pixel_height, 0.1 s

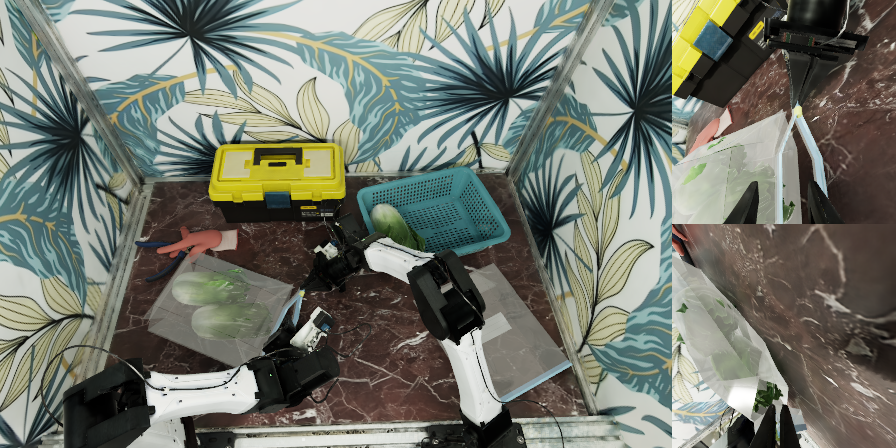R -72 944 448, -80 56 -22, 60 77 -23, 5. L -89 878 326, -4 47 88, 72 63 -30, 32. Camera 996, 0 83 56, 100 -1 0

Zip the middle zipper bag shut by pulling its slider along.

R306287058498500498495 L296314102500494513501
